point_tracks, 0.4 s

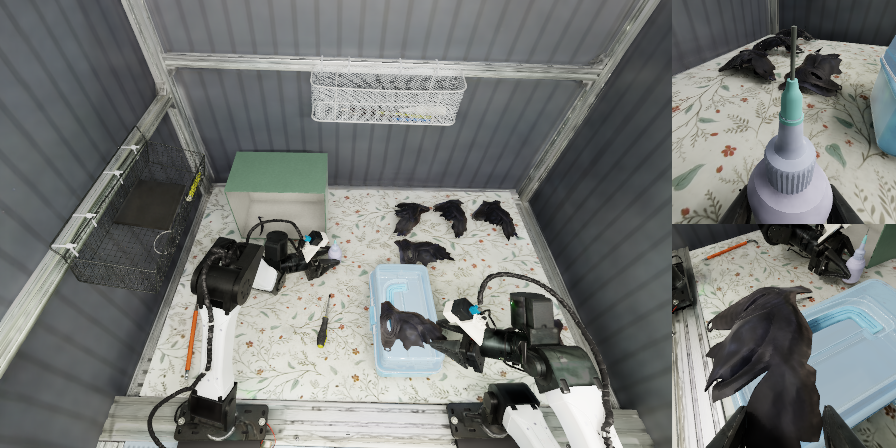R 222 237 701, -78 5 62, 45 -65 62, 46. L -10 96 982, 92 -12 38, 35 72 -60, 43. Camera 877, 1 -62 -78
0: (501.0, 344.4, 0.627)
1: (435.7, 348.1, 0.681)
2: (443.4, 321.8, 0.722)
10: (294.0, 262.8, 0.936)
11: (336.3, 264.5, 0.963)
12: (329.2, 248.1, 1.001)

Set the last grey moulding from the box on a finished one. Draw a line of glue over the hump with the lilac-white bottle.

0: (502.2, 343.5, 0.622)
1: (437.1, 344.9, 0.680)
2: (443.5, 322.9, 0.714)
10: (293.4, 260.9, 0.925)
11: (335.9, 261.6, 0.953)
12: (329.3, 246.3, 0.987)
